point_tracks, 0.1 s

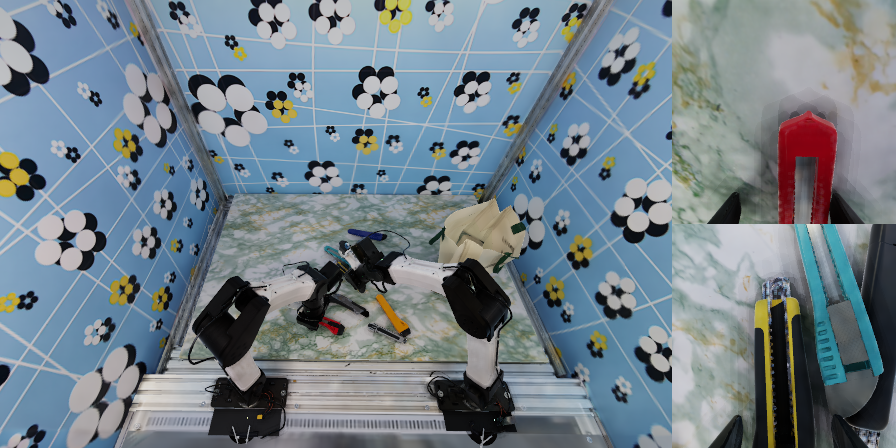R 61 177 960, -35 25 90, 74 -52 43, 51. L -69 306 876, -2 67 75, 37 -69 63, 52. Camera 885, 0 -64 -77
0: (369.1, 271.2, 0.852)
1: (346.1, 280.8, 0.945)
2: (360.6, 268.7, 0.975)
10: (312.8, 302.8, 0.787)
11: (318.9, 309.8, 0.899)
12: (309.5, 330.2, 0.854)

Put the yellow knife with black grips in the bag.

0: (368.9, 274.9, 0.864)
1: (347.0, 284.9, 0.958)
2: (361.5, 272.9, 0.988)
10: (314.3, 303.2, 0.791)
11: (320.7, 309.0, 0.905)
12: (311.3, 329.7, 0.861)
